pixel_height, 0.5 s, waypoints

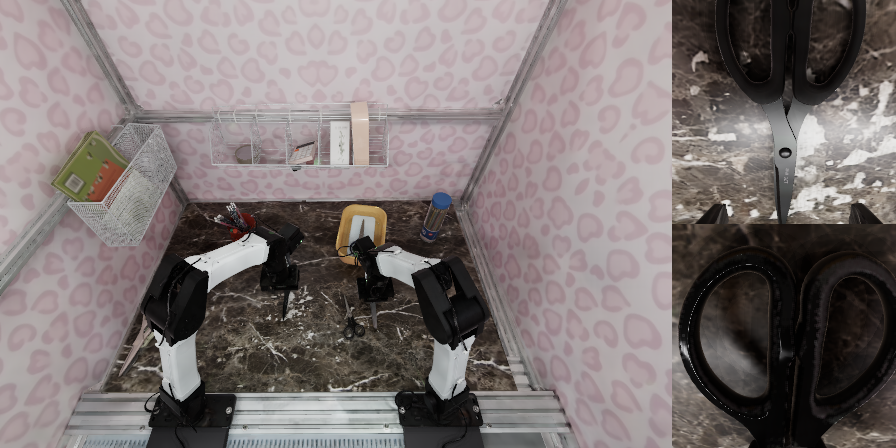R 107 864 407, -1 100 0, 100 1 6, 16. L -168 822 422, 1 100 -2, 100 -1 3, 56. Camera 885, -1 77 64, 100 1 0

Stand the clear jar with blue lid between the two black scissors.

R373302015498501499543 L284290064500500500501
